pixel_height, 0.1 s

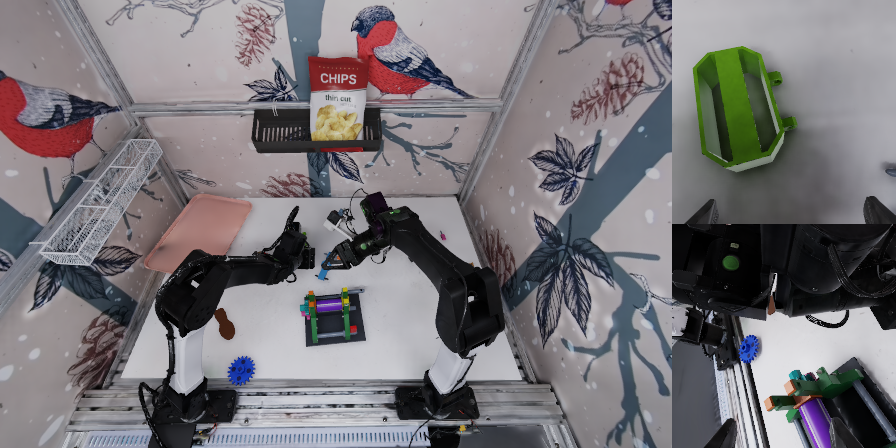R -22 659 419, -82 55 -14, 31 64 70, 47. L -132 837 575, 12 68 72, 99 -4 -12, 80. Camera 881, -1 77 64, 100 1 0

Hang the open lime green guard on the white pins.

R330263222500500500501 L294242055523468505501
